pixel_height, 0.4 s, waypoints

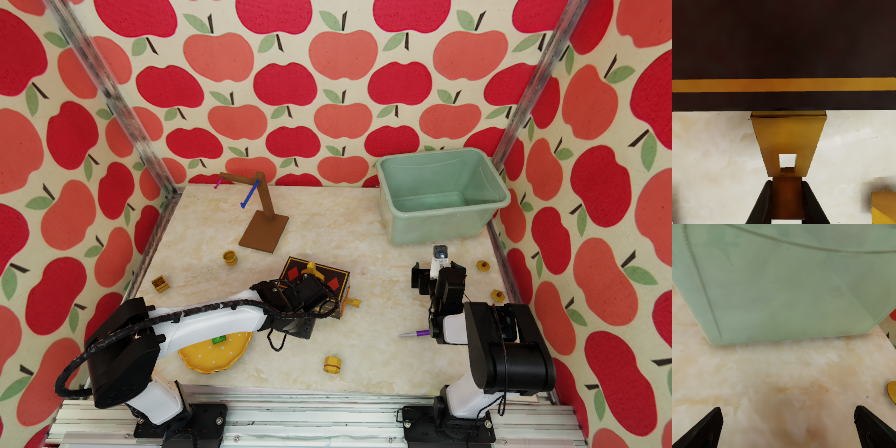R 271 806 464, 12 40 91, 99 -13 -7, 93. L -105 819 302, 8 97 24, 96 0 -29, 20. Camera 885, -1 79 61, 100 1 0

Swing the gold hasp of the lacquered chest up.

R435266078 L299324067500499500530
